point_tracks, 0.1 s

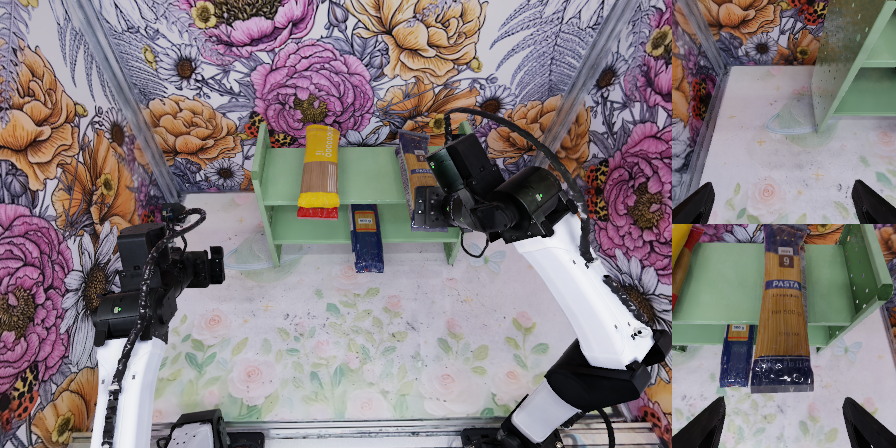R 195 -36 684, 0 -10 100, 100 -1 0, 81. L -272 57 723, -2 -26 97, 100 -1 1, 94. Camera 894, 0 -64 -77
0: (465.4, 207.9, 0.564)
1: (415.0, 204.9, 0.684)
2: (470.3, 204.1, 0.684)
10: (169.3, 278.1, 0.607)
11: (224.7, 253.1, 0.723)
12: (165.4, 253.9, 0.722)

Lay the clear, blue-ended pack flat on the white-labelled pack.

done
